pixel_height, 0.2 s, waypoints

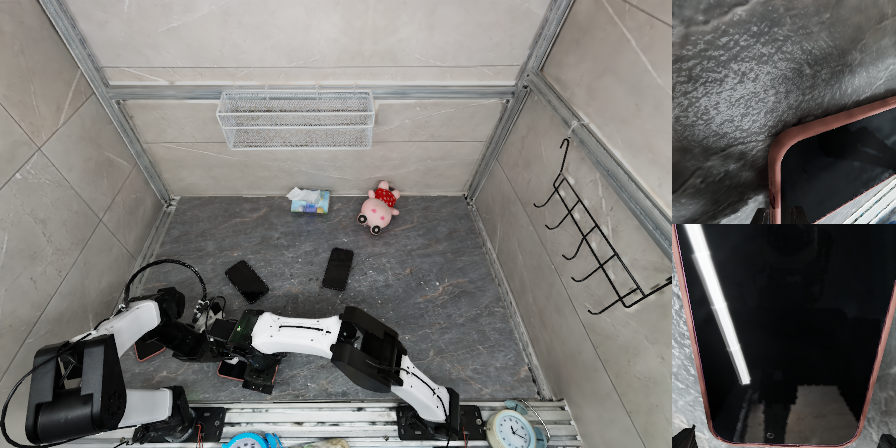R -163 859 233, 2 100 -1, 20 0 98, 83. L -310 860 261, 50 86 -12, 84 -52 -16, 13. Camera 888, 0 77 64, 100 0 0

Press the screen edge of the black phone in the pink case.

R271368031500501501501 L216358028500500500501
